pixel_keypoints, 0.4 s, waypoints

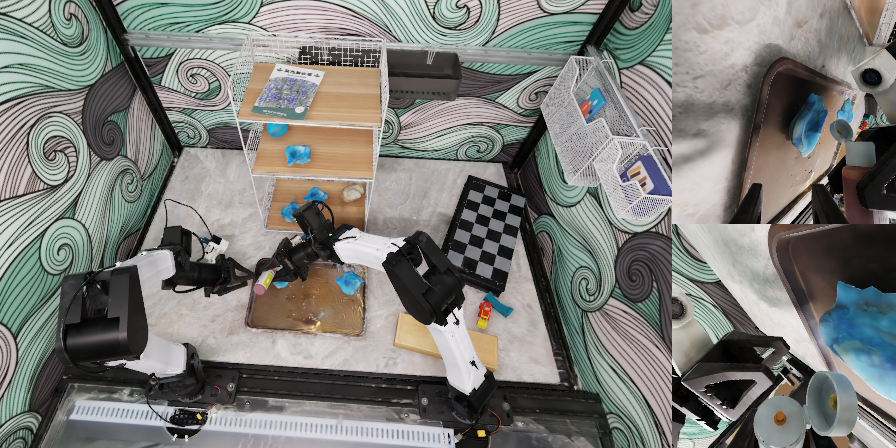R -170 124 892, -85 47 25, 53 78 33, 28. L -228 139 909, 75 18 63, 60 -59 -54, 31. Camera 894, 1 -56 -83

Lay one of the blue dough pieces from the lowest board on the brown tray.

R472542500430575499434573502 L364575500416573498405590502
